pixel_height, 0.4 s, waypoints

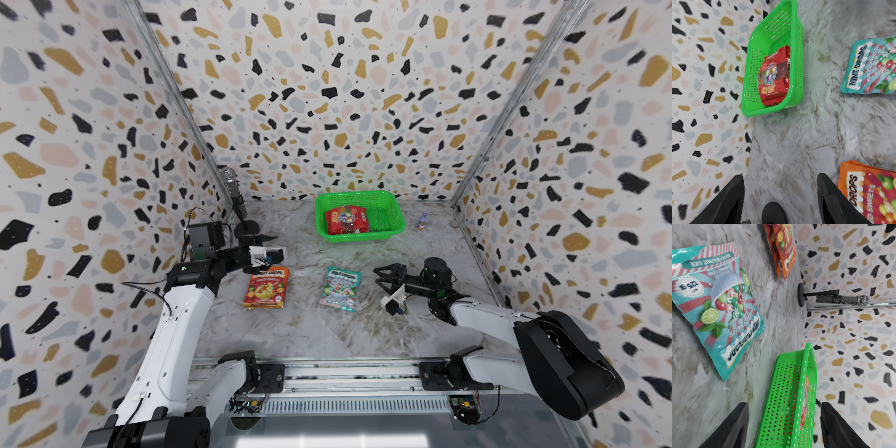R 153 663 325, -87 31 39, -22 -94 25, 49. L -170 524 346, 59 51 62, 12 71 -69, 52. Camera 791, 1 77 64, 100 -2 0

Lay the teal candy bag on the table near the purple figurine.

R393260144466547523500 L285256225443478484501
